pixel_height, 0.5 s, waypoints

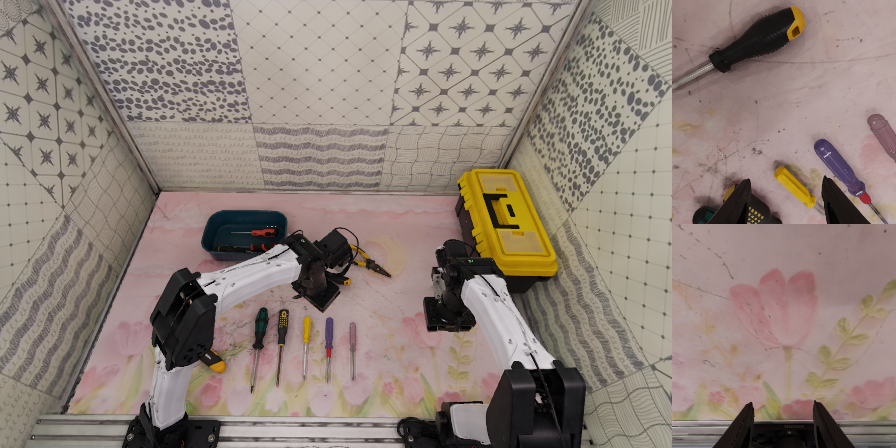R 254 789 328, 0 100 -1, 100 0 0, 44. L -32 819 416, 8 99 13, 76 2 -65, 52. Camera 902, 1 78 63, 100 -1 0

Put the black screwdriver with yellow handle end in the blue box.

R440327113500500500501 L334276080509596480501
